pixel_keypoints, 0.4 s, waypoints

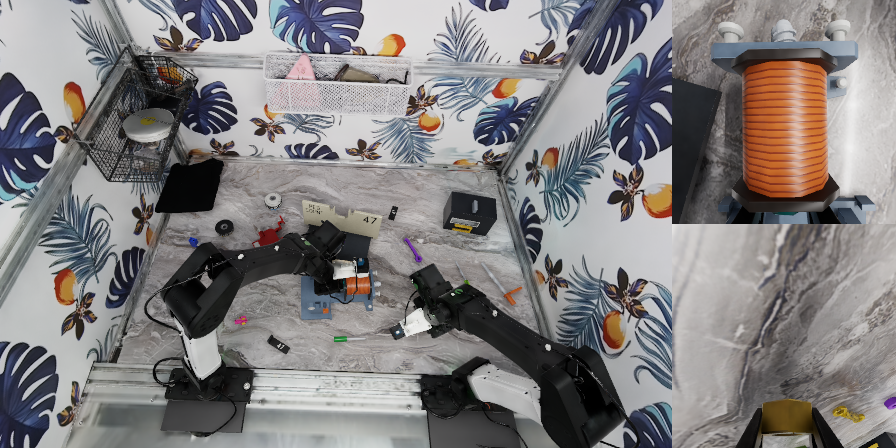R 241 243 922, 4 33 94, -43 -85 31, 30. L 9 167 954, 42 49 77, 6 83 -56, 26. Camera 936, 2 -56 -83

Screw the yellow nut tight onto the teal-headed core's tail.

R605621511581629514576611500 L483566500504600504503584496
